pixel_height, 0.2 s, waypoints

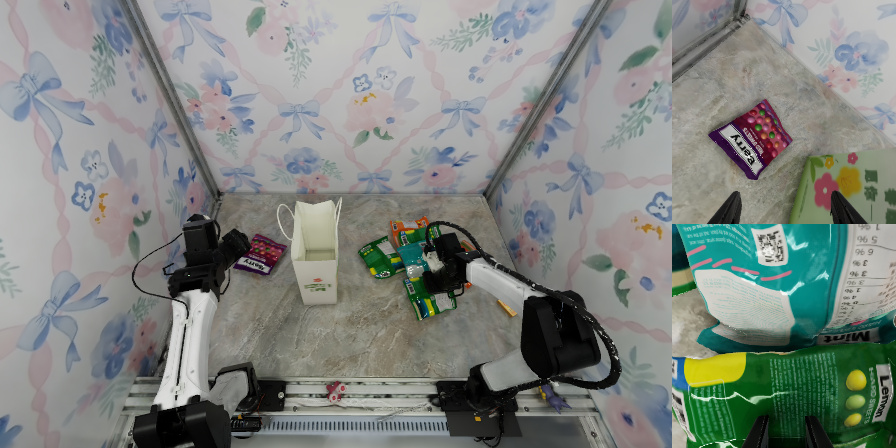R 311 839 411, -9 97 21, 98 5 18, 24. L -268 643 442, 0 62 79, 78 -49 39, 62. Camera 887, 1 78 62, 100 -1 0

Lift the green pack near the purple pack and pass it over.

R438280112499499499498 L235249243484508512501
